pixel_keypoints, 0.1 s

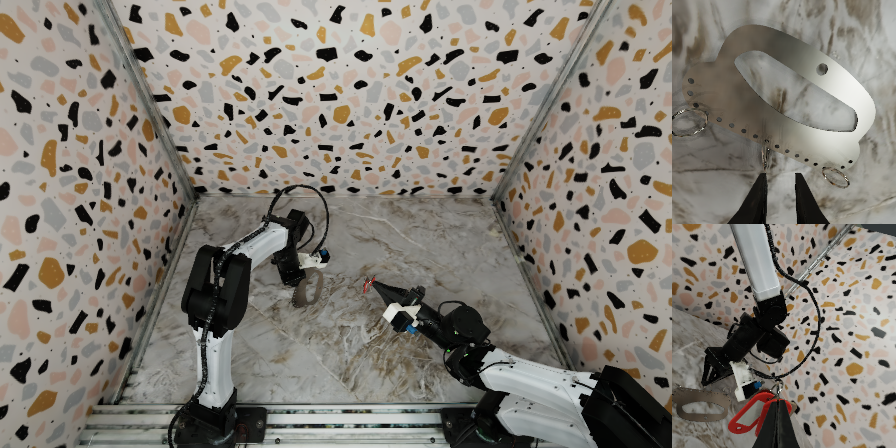R 92 136 704, -81 -55 22, 51 -84 -19, 2. L -124 169 948, 4 65 76, 37 69 -62, 20. Camera 875, 2 -64 -76

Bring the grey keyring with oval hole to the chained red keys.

R591647487540610525542601528 L447551502461590504457571509
